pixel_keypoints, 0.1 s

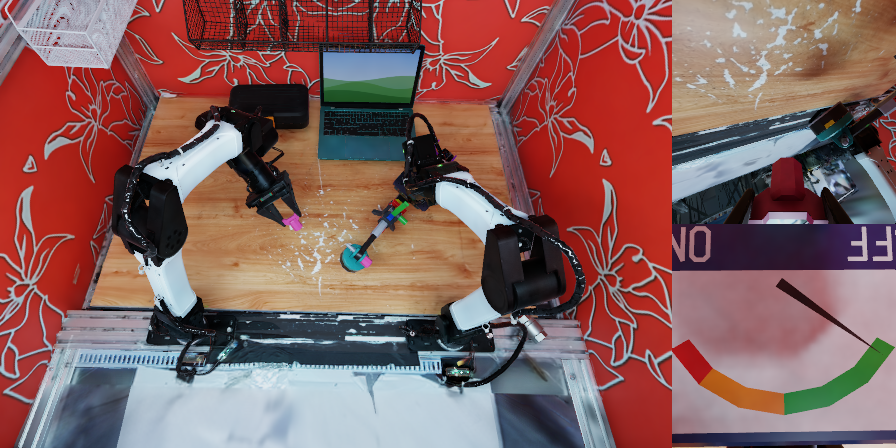R 192 -86 923, 0 -1 100, 74 68 1, 33. L -106 -17 809, 53 73 44, 84 -49 -21, 42. Camera 869, 1 -46 -89

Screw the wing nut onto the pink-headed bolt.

R585429476565420475577437481 L434422494481469478463493474
